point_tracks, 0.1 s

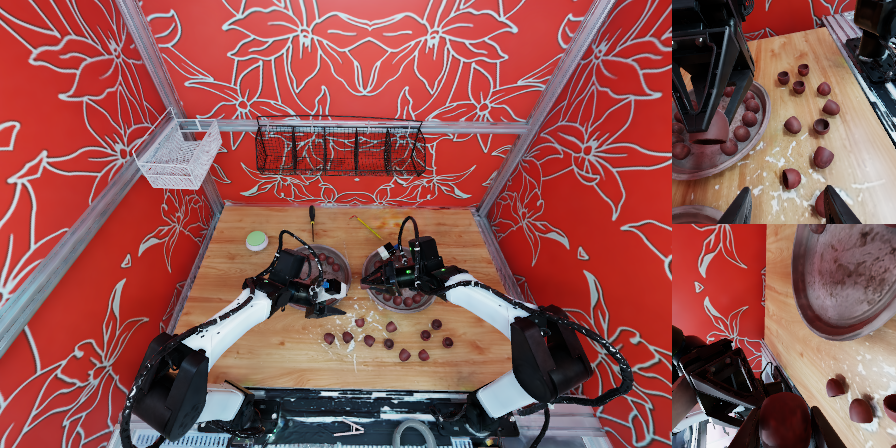R 90 169 780, -92 21 32, 38 57 73, 29. L 15 216 738, 89 31 33, -9 83 -55, 48. Camera 861, 1 -66 -75
0: (409.7, 276.8, 0.741)
1: (364.8, 279.4, 0.762)
2: (370.0, 286.5, 0.798)
10: (300.3, 293.4, 0.698)
11: (340.6, 316.1, 0.719)
12: (342.5, 291.4, 0.756)

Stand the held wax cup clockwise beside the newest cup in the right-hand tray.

0: (409.3, 269.2, 0.763)
1: (368.8, 278.7, 0.806)
2: (376.4, 284.0, 0.833)
10: (300.5, 299.5, 0.687)
11: (333.9, 327.0, 0.725)
12: (339.1, 302.4, 0.759)
